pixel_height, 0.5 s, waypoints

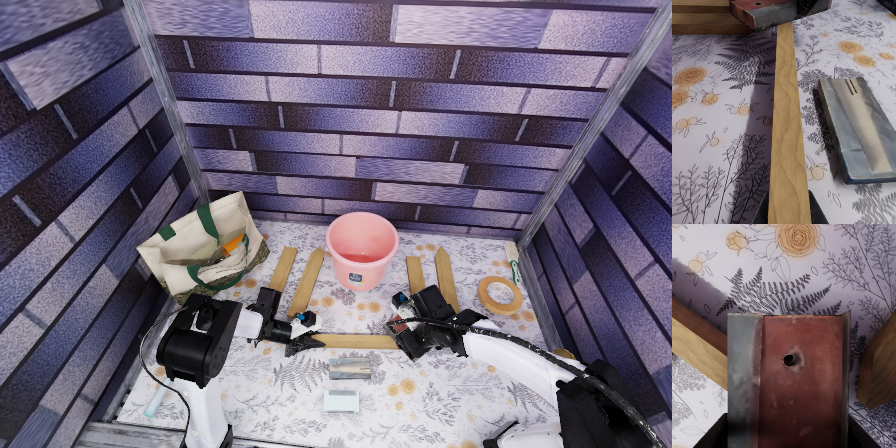R 199 818 384, -23 91 35, 82 -1 57, 62. L -38 858 393, 91 41 -2, -2 0 -100, 18. Camera 885, 0 71 70, 100 -1 0

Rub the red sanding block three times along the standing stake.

R412333109497496499481 L320342023498499502482
